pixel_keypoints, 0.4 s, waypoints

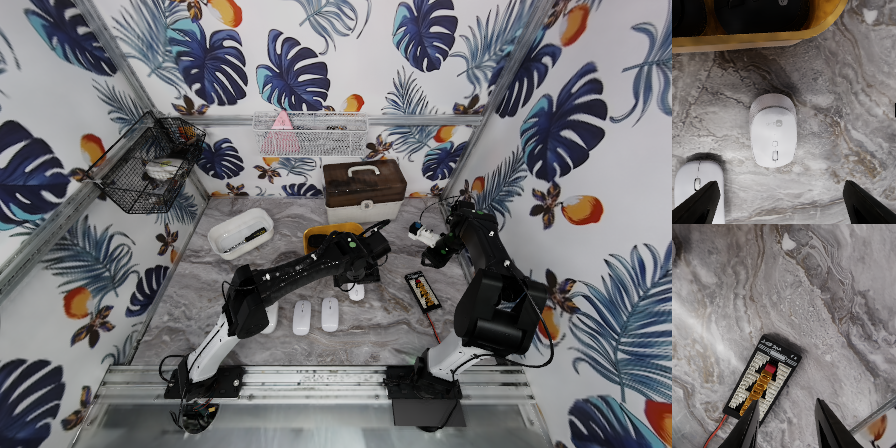R 303 116 757, -18 48 86, 70 -55 45, 40. L 68 176 741, 13 45 88, 99 -12 -8, 91. Camera 796, 0 -63 -78

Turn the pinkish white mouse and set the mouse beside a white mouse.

R613531500585562497597543503 L518571536537585530501590526
